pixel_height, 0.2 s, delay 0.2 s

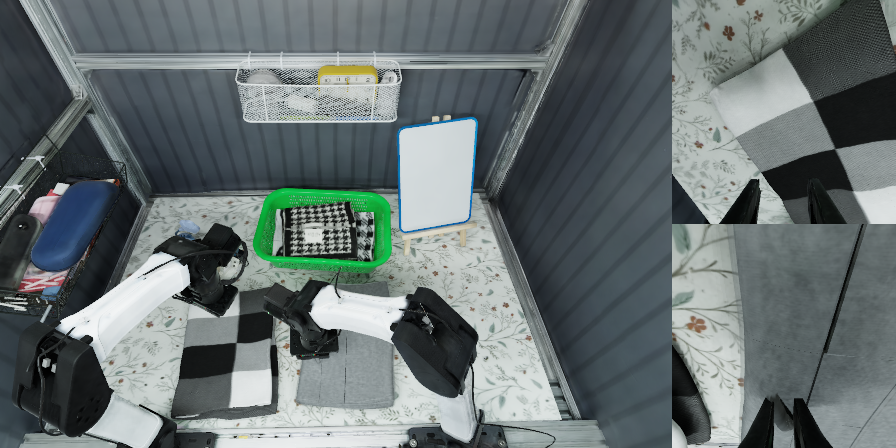R -51 843 308, 0 100 1, 100 0 8, 12. L -282 764 392, -14 98 15, 90 19 -39, 32. Camera 895, 0 77 64, 100 1 0

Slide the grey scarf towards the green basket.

R299357044499502499488 L192316113489466483507
